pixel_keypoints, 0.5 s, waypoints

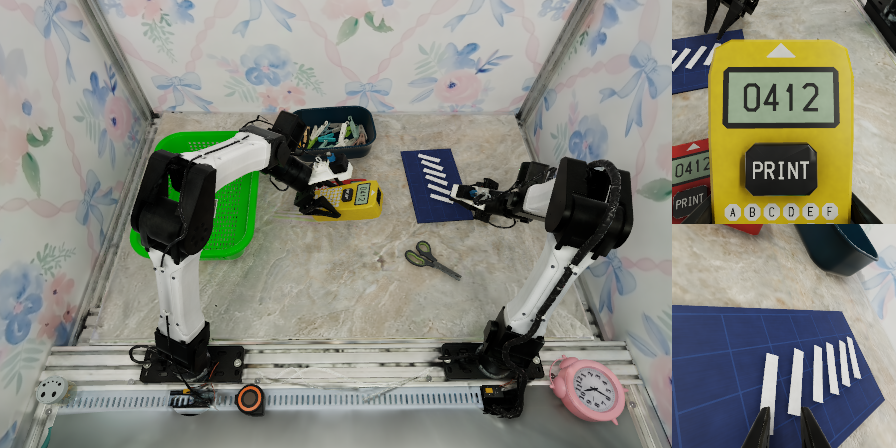R 312 -73 999, -69 -21 70, 24 -97 -5, 18. L 3 -54 877, 77 45 45, -17 82 -54, 71. Camera 842, 1 -53 -84

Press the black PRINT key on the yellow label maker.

R665444422613458429619422435 L459426500499487503504446497
